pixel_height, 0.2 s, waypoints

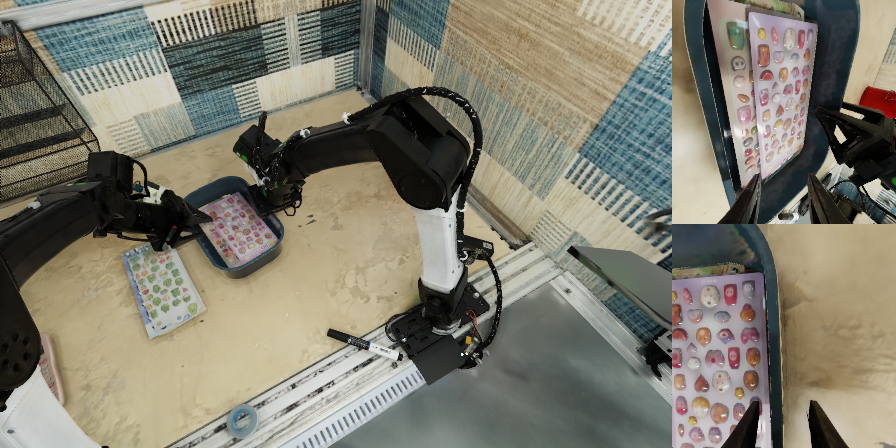R -158 650 511, -35 90 24, 81 16 57, 37. L -274 599 427, 58 72 38, 55 -69 47, 33. Camera 701, 0 81 58, 100 0 0

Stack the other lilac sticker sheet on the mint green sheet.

R265209049500497501501 L203219107505499502501
